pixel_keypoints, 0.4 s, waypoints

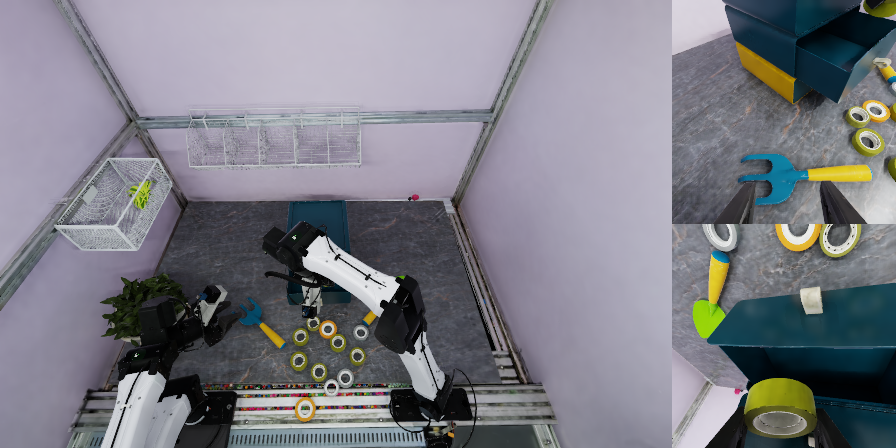R -30 143 798, 26 35 90, -96 -5 29, 47. L -281 234 785, 58 -18 79, 74 51 -43, 45. Camera 899, -1 -64 -77

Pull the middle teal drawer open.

R474568553494584549487584533 L353660500405641498389616502
